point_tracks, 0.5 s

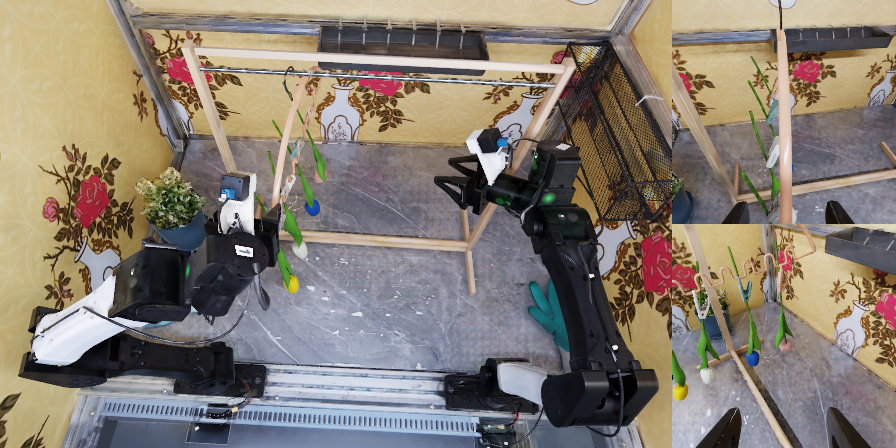R 215 -99 770, -77 -36 53, 61 -66 43, 53. L -118 -25 645, 23 -65 73, 97 18 -15, 45. Camera 981, 1 -53 -85
0: (511.2, 192.2, 0.706)
1: (438.9, 183.9, 0.754)
2: (457.8, 160.6, 0.786)
10: (230.7, 262.4, 0.558)
11: (281.6, 212.1, 0.640)
12: (243.2, 204.9, 0.650)

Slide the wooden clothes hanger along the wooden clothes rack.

0: (511.2, 192.2, 0.706)
1: (438.7, 184.0, 0.754)
2: (457.9, 160.4, 0.786)
10: (228.0, 263.4, 0.557)
11: (277.7, 212.2, 0.641)
12: (238.5, 205.1, 0.648)
